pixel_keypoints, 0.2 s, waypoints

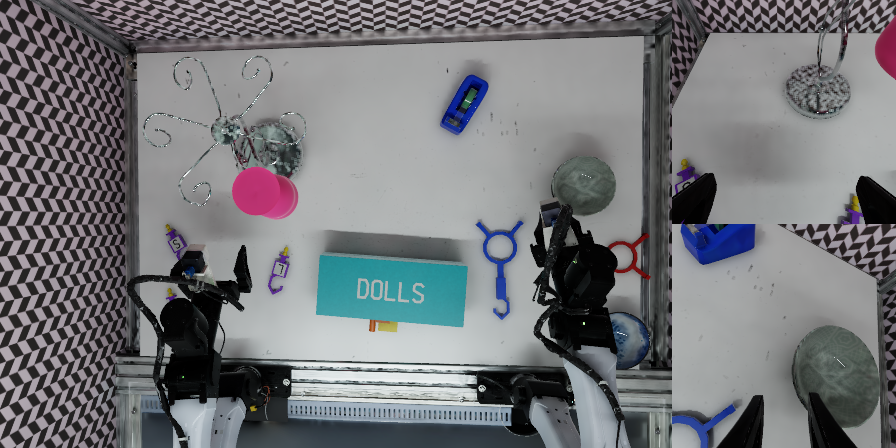R 413 -17 919, 7 -78 63, 87 -26 -42, 31. L -231 54 947, 7 -85 53, 99 1 -11, 93. Camera 1071, -10 2 -99

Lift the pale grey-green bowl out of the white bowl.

R737560482712516513733498514 L352690415401606447342605447
